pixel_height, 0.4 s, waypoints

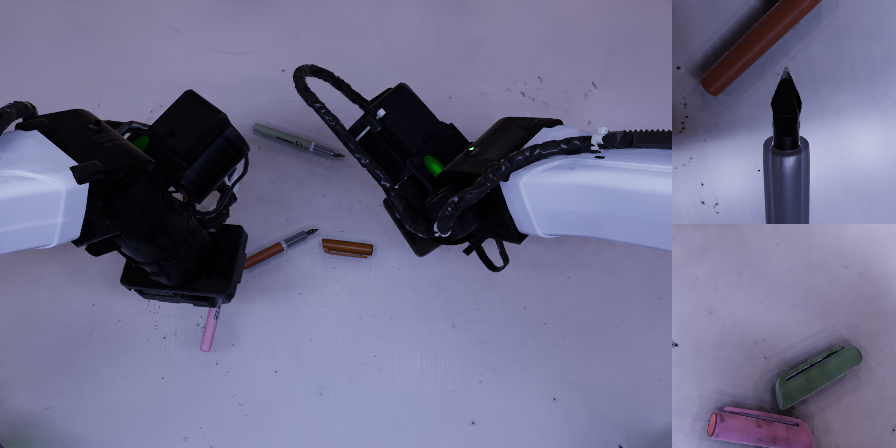R 113 606 415, 13 79 60, 82 -42 38, 43. L -116 618 312, 19 98 11, 97 -17 -18, 10. Camera 695, 0 85 53, 100 0 0

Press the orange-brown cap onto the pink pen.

R403212082472474486499 L270300089503470470490
